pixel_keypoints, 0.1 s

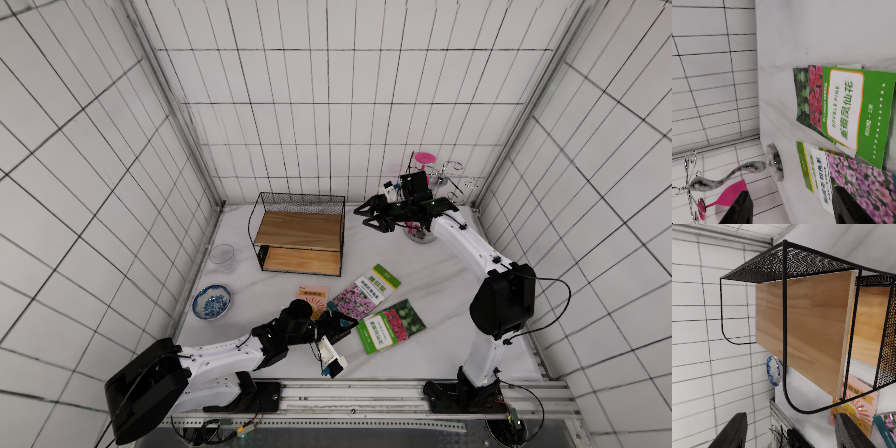R 79 -22 827, -82 10 57, 51 58 64, 54. L 38 286 762, 90 7 44, -37 67 64, 49. Camera 889, 0 -65 -76

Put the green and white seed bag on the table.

R563482500519477496532501503 L473661502508664506519646500
